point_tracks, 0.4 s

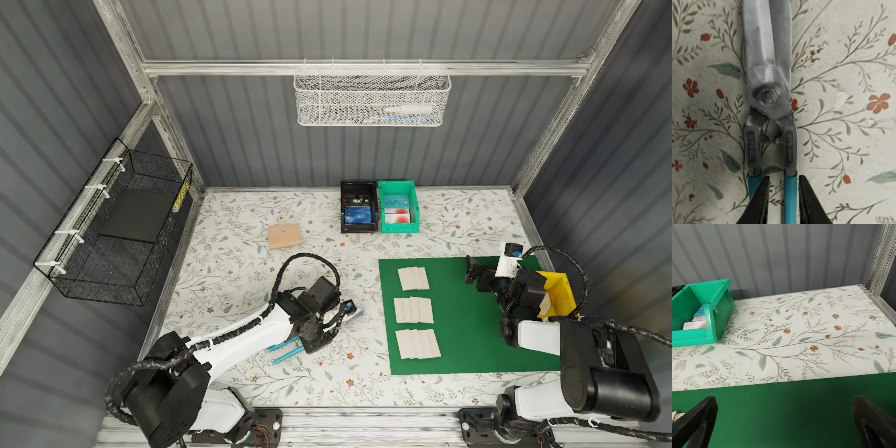R 413 102 920, -3 -56 83, 99 8 9, 96. L -46 281 859, 16 44 88, 45 76 -46, 23. Camera 900, -2 -61 -79
0: (506.1, 293.0, 0.821)
1: (466.2, 259.6, 0.915)
2: (506.3, 262.5, 0.926)
10: (307.2, 325.1, 0.754)
11: (321.8, 341.3, 0.849)
12: (314.6, 325.8, 0.870)

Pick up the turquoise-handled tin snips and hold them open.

10: (308.8, 327.9, 0.762)
11: (323.5, 343.4, 0.858)
12: (316.4, 328.1, 0.878)
